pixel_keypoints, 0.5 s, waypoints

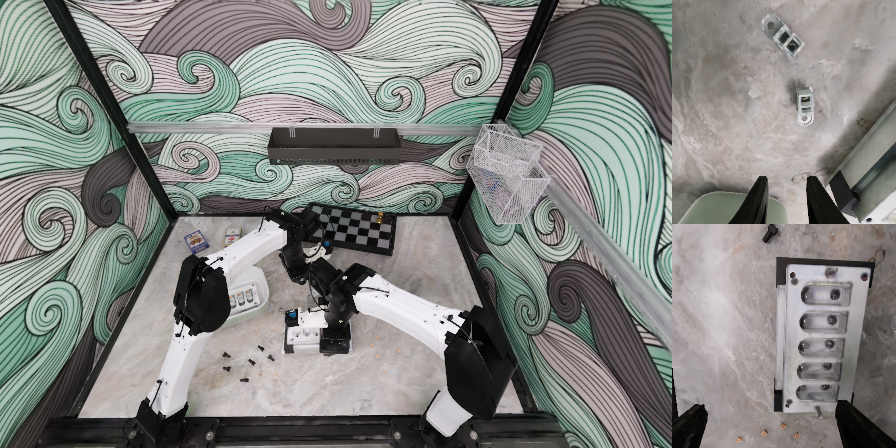R -23 276 743, -25 68 69, -6 -72 69, 90. L -107 163 898, 6 67 74, 51 61 -60, 27. Camera 854, 1 -69 -72

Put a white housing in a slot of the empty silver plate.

R501632499490700497488632503 L475552532481593531474580523
